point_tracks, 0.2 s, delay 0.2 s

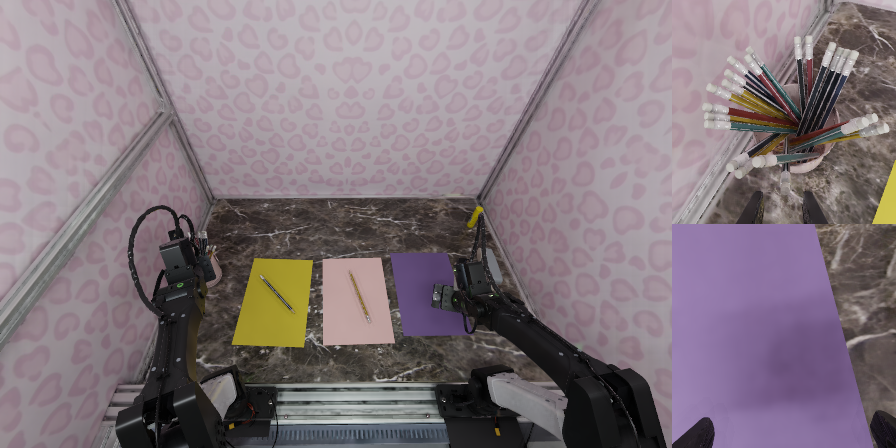R 349 223 842, 9 17 98, 98 15 -11, 88. L -396 118 767, -43 -8 90, 87 -30 39, 23. Camera 847, 1 -65 -76
0: (466.5, 302.0, 0.724)
1: (433.3, 294.9, 0.848)
2: (470.3, 301.2, 0.835)
10: (190.4, 278.1, 0.660)
11: (200.1, 264.0, 0.776)
12: (183.4, 269.7, 0.759)

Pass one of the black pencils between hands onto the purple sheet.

0: (466.5, 302.0, 0.724)
1: (433.3, 294.9, 0.847)
2: (470.3, 301.2, 0.835)
10: (191.4, 278.1, 0.676)
11: (201.1, 264.3, 0.792)
12: (184.3, 269.9, 0.775)
